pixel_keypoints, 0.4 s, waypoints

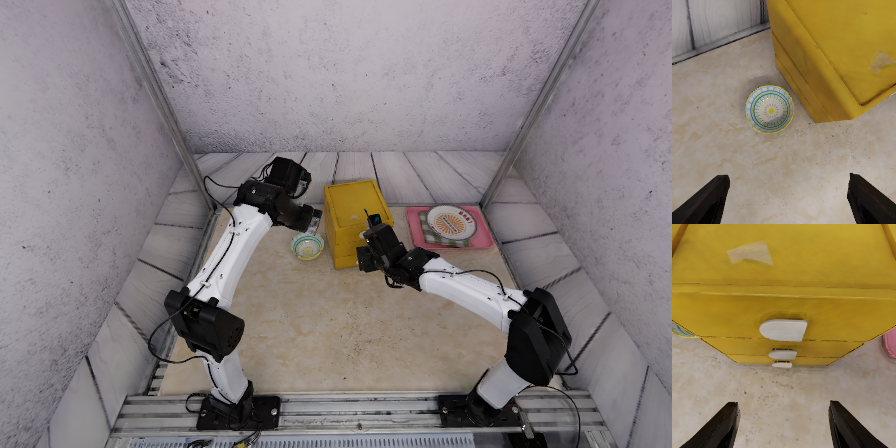R 106 80 854, -17 -10 98, 97 -18 15, 63. L -96 -10 795, 19 17 97, 94 26 -23, 84. Camera 884, 0 -66 -75

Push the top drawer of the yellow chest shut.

R549554495524543497548536495 L449481496481500498450487496
